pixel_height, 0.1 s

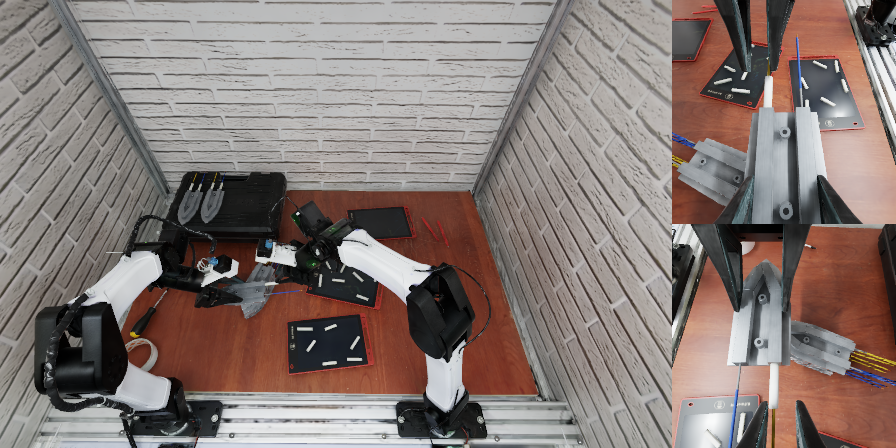R -133 730 421, -69 73 -4, -6 0 100, 17. L -239 754 392, 82 57 5, 7 -1 -100, 42. Camera 910, 1 78 63, 100 -1 0

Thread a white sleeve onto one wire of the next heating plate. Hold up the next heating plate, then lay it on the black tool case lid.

R301275197499500502499 L238292154500500501458
